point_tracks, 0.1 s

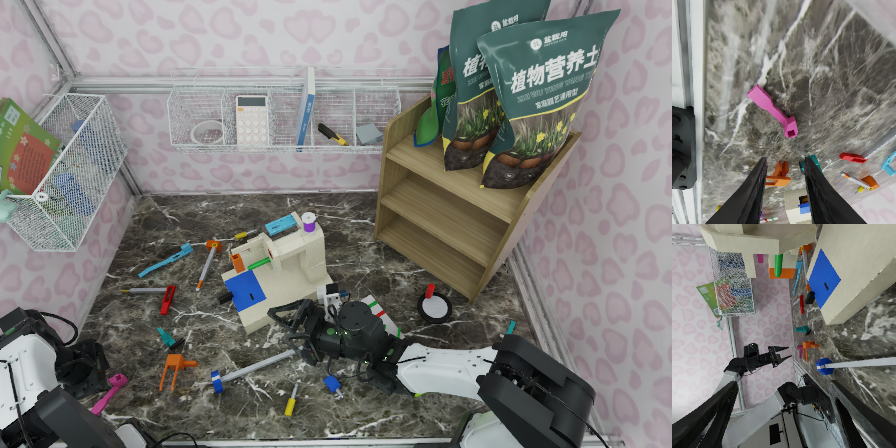R -107 202 759, -92 -12 38, 19 71 68, 94. L -475 314 787, 5 51 86, -41 -77 48, 36. Camera 879, -1 -64 -77
0: (337.5, 340.3, 0.713)
1: (273.2, 310.0, 0.720)
2: (289.8, 340.5, 0.798)
10: (66.2, 366.2, 0.683)
11: (103.2, 364.1, 0.800)
12: (106.5, 390.5, 0.773)

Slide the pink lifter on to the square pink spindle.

0: (337.5, 340.2, 0.713)
1: (273.3, 309.8, 0.721)
2: (289.9, 340.4, 0.798)
10: (63.5, 373.0, 0.683)
11: (95.2, 376.0, 0.795)
12: (104.3, 399.6, 0.769)
